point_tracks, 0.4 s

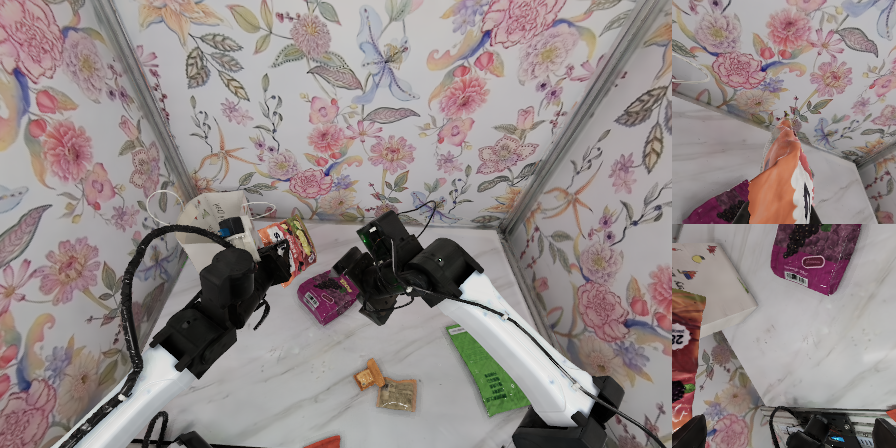R 27 136 614, -49 34 80, 63 77 6, 93. L -116 46 624, 27 -51 82, 83 -31 -46, 26. Camera 834, 0 -69 -72
0: (385.7, 279.3, 0.518)
1: (331.6, 269.5, 0.611)
2: (366.7, 311.6, 0.617)
10: (250.9, 286.1, 0.526)
11: (288.2, 243.4, 0.613)
12: (271.5, 249.4, 0.634)

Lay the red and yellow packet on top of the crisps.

0: (378.6, 315.8, 0.502)
1: (323.8, 314.3, 0.592)
2: (370.4, 346.7, 0.599)
10: (229.3, 256.5, 0.528)
11: (267.4, 227.3, 0.630)
12: (249.8, 232.0, 0.643)
